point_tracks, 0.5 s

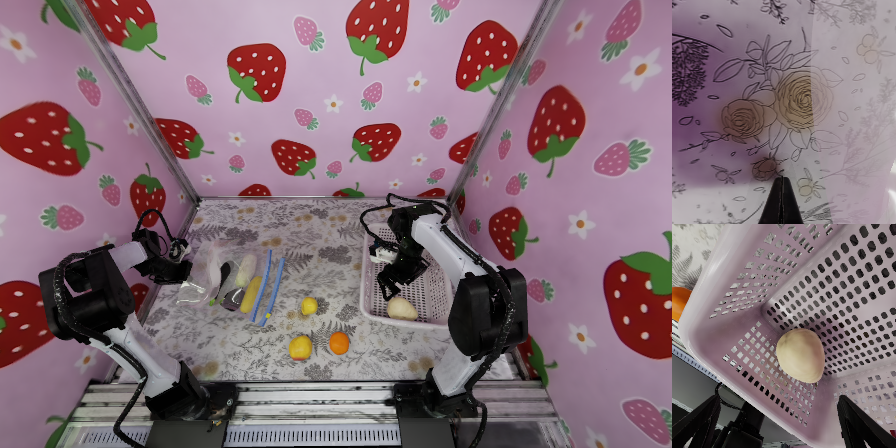R 173 182 696, -9 82 56, 75 -32 58, 92. L -507 189 852, 12 46 88, 99 -11 -8, 0. Camera 796, 0 -64 -77
0: (408.2, 256.8, 0.628)
1: (384.7, 298.3, 0.664)
2: (408.8, 279.6, 0.729)
10: (163.5, 268.3, 0.747)
11: (191.8, 278.6, 0.852)
12: (186.3, 279.1, 0.853)

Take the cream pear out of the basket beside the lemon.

0: (418.3, 258.4, 0.629)
1: (394.9, 300.3, 0.663)
2: (419.5, 282.4, 0.725)
10: (164.0, 269.4, 0.748)
11: (192.2, 280.3, 0.852)
12: (186.6, 280.9, 0.853)
